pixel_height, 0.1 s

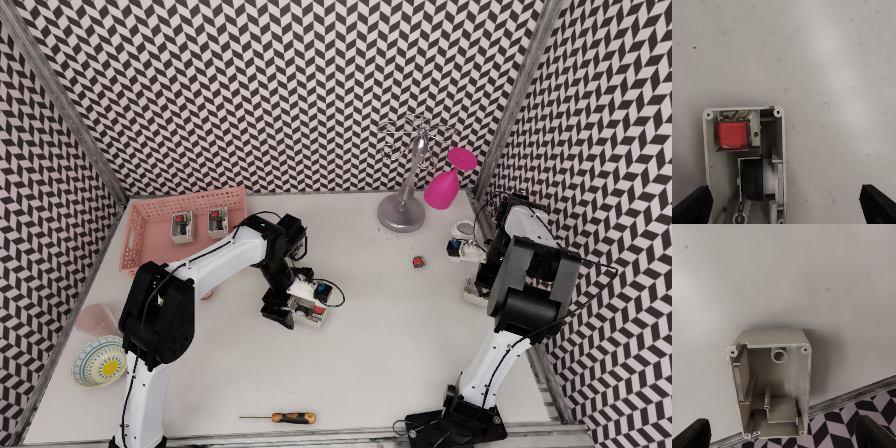R 372 792 497, 1 100 1, 40 -2 91, 88. L -88 798 418, 31 92 -22, -38 -9 -92, 88. Camera 874, 0 76 65, 100 0 0

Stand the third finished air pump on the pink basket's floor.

R486282076498497500501 L304302071509500495501
